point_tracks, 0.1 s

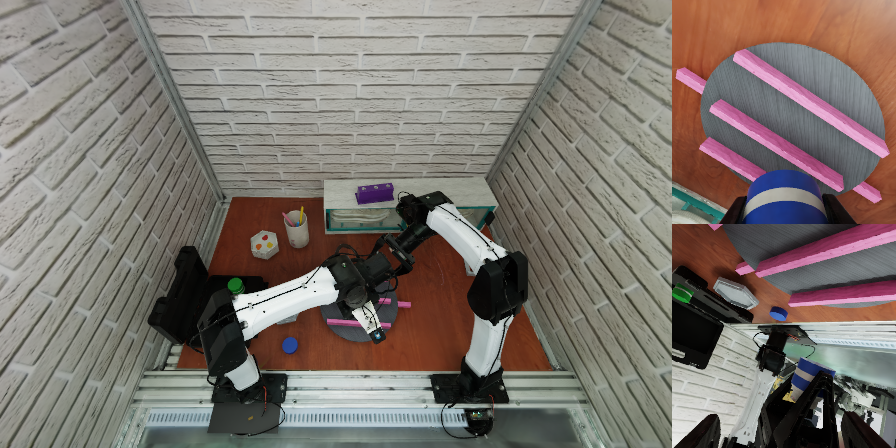R 124 123 770, -67 69 26, 69 72 -13, 70. L 68 224 749, 20 48 86, -87 49 -7, 44. Camera 879, 0 -63 -78
0: (410.8, 238.8, 0.738)
1: (368.4, 255.7, 0.775)
2: (390.7, 279.0, 0.764)
10: (354.2, 293.8, 0.647)
11: (350.6, 310.7, 0.747)
12: (370.4, 299.0, 0.751)

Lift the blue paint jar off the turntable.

0: (402.5, 241.6, 0.754)
1: (359.8, 257.4, 0.776)
2: (381.0, 282.1, 0.755)
10: (340.0, 284.4, 0.649)
11: (341.6, 298.5, 0.754)
12: (357.5, 288.0, 0.755)
